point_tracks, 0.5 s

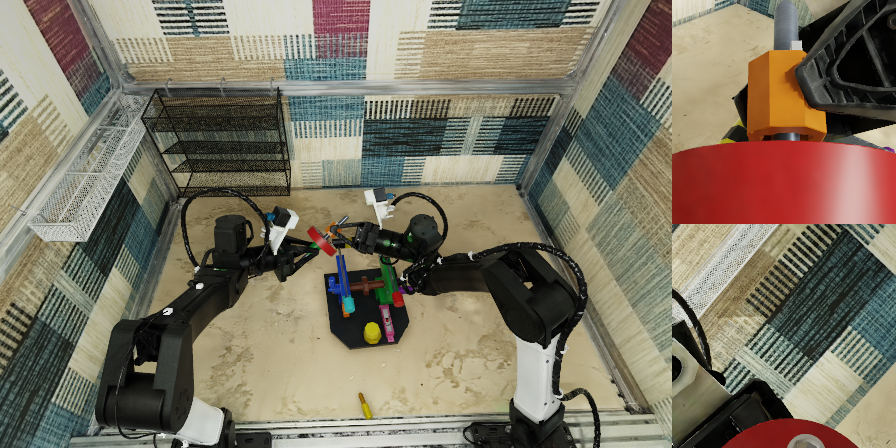R 2 13 826, -97 -25 5, 4 1 100, 27. L -56 57 826, 89 -15 43, 44 50 -74, 22. Camera 872, -1 -65 -76
0: (389.4, 243.5, 0.821)
1: (336.3, 229.7, 0.802)
2: (337.2, 229.7, 0.849)
10: (257.6, 260.0, 0.775)
11: (314.4, 255.1, 0.810)
12: (307.2, 244.7, 0.841)

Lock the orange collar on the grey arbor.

0: (384.1, 248.1, 0.822)
1: (331.1, 234.5, 0.802)
2: (332.0, 234.1, 0.849)
10: (258.4, 259.7, 0.774)
11: (314.2, 253.1, 0.813)
12: (309.2, 245.7, 0.835)
